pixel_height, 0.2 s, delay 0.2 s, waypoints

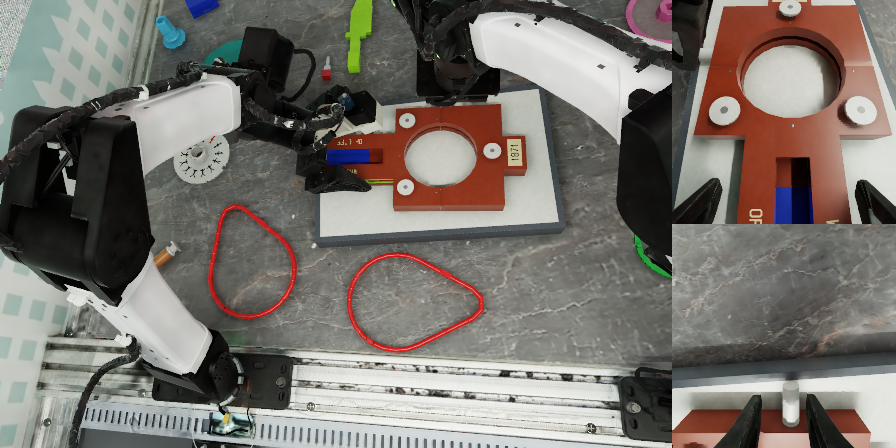R 44 649 413, 1 96 28, 100 1 -8, 32. L -91 655 330, 72 69 -5, -8 1 -100, 93. Camera 712, -19 93 32, 98 20 0

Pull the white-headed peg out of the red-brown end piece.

R459094054499500498501 L363157048498498501500
